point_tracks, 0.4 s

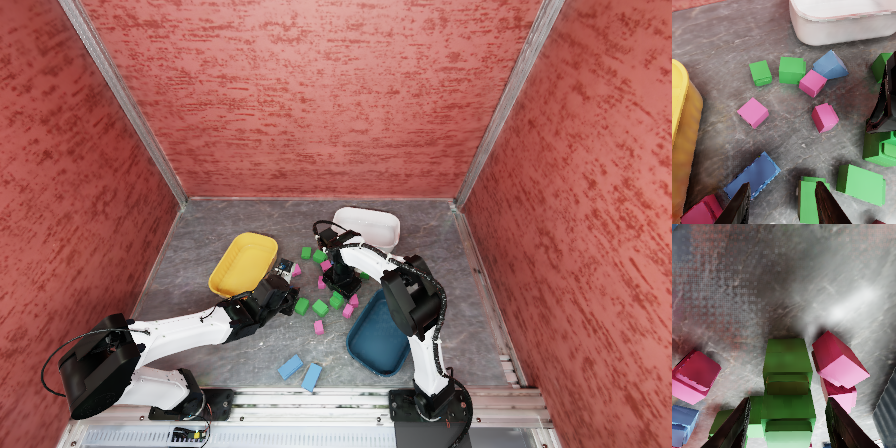R 13 218 922, -6 70 71, 76 49 -42, 55. L -137 191 874, 28 -15 95, 93 29 -23, 46. Camera 906, 0 -63 -78
0: (343.2, 271.2, 0.837)
1: (331.1, 286.6, 0.938)
2: (349.5, 300.7, 0.906)
10: (270.2, 304.7, 0.760)
11: (299.9, 291.8, 0.866)
12: (280.2, 284.4, 0.881)

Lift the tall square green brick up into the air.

0: (344.4, 263.2, 0.804)
1: (330.4, 279.2, 0.905)
2: (349.8, 294.0, 0.876)
10: (271.8, 307.3, 0.761)
11: (301.4, 294.1, 0.867)
12: (281.9, 286.5, 0.882)
